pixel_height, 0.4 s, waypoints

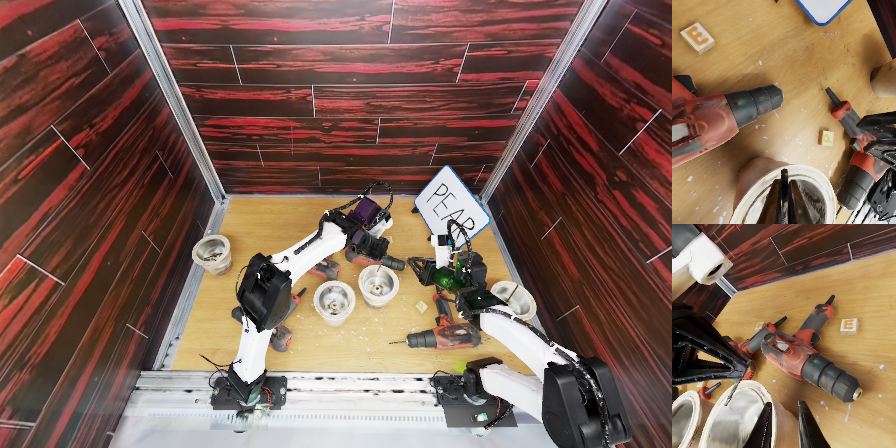R 226 730 450, -59 36 72, 77 50 39, 19. L 138 736 474, 58 81 12, 70 -42 -58, 4. Camera 897, -1 78 63, 100 1 0

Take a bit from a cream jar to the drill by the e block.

R409258170486499508499 L389241187503468474496
